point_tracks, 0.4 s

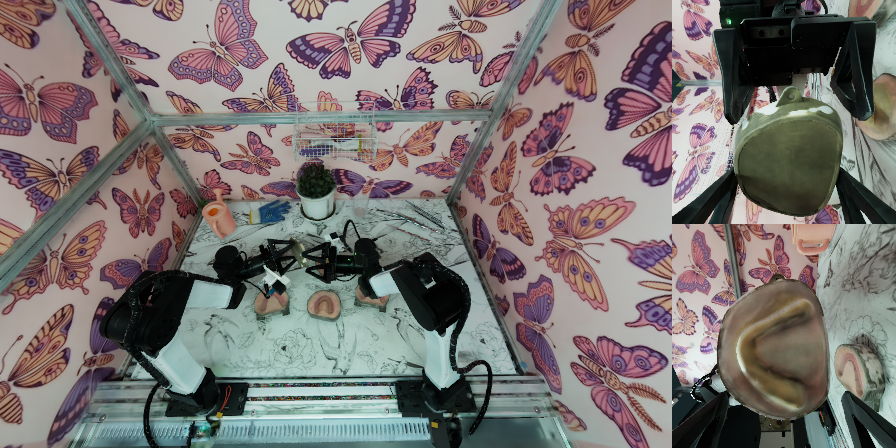R -86 120 738, -100 -4 6, 2 65 76, 95. L -137 88 754, 90 -34 27, 0 63 77, 83. Camera 798, -1 -64 -77
0: (347.0, 264.6, 0.731)
1: (306.0, 252.3, 0.694)
2: (310.1, 272.1, 0.782)
10: (255.0, 266.3, 0.721)
11: (294.9, 260.1, 0.794)
12: (290.3, 242.4, 0.714)

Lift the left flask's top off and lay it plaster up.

0: (343.3, 256.4, 0.740)
1: (302.8, 243.5, 0.702)
2: (307.1, 263.1, 0.792)
10: (255.0, 266.3, 0.722)
11: (294.5, 258.3, 0.785)
12: (290.8, 244.6, 0.723)
